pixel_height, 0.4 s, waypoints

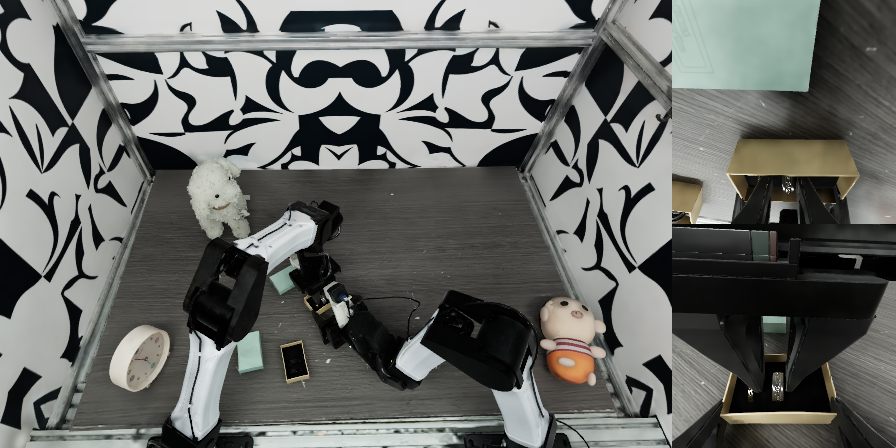R -6 854 407, -55 37 75, 81 -1 59, 75. L -27 846 428, 13 97 -21, 82 2 57, 17. Camera 876, 1 80 60, 100 -1 0

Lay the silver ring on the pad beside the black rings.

R329306022500500500498 L321295032500500499499
